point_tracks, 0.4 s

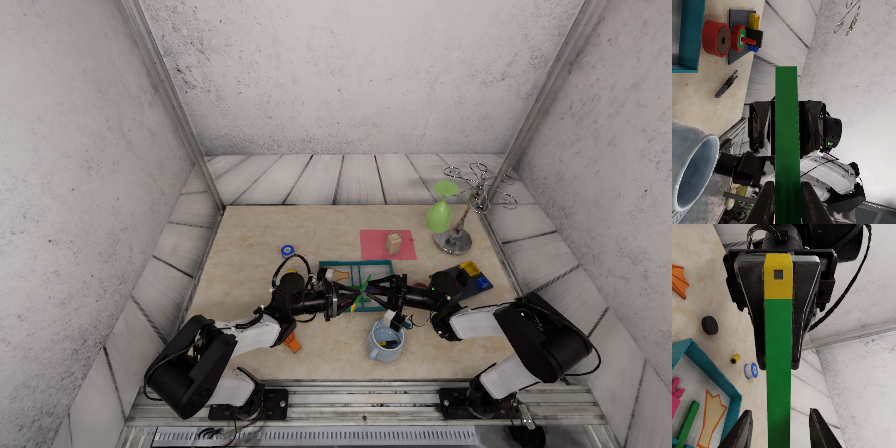R 101 182 788, -98 -15 16, 4 -84 -54, 39. L 53 194 768, 97 -8 21, 5 -84 -53, 15. Camera 886, 0 -67 -74
0: (416.1, 297.3, 0.769)
1: (371.1, 296.6, 0.804)
2: (373.4, 281.6, 0.772)
10: (311.9, 301.6, 0.742)
11: (356.1, 290.7, 0.759)
12: (355.0, 299.9, 0.778)

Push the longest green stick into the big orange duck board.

0: (411.5, 296.5, 0.772)
1: (366.9, 295.4, 0.807)
2: (369.1, 280.5, 0.776)
10: (311.9, 301.6, 0.742)
11: (355.8, 292.7, 0.763)
12: (355.2, 297.9, 0.773)
